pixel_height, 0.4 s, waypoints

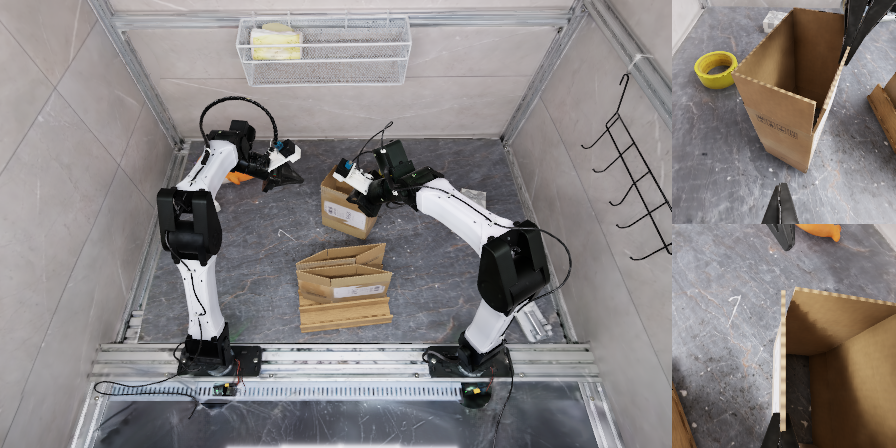R 34 747 521, -61 73 31, 41 -4 91, 2. L -108 751 586, 86 50 0, 1 -2 -100, 0. Camera 922, -1 86 51, 100 1 0

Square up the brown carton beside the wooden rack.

R351199179499499501498 L299180171500500500500
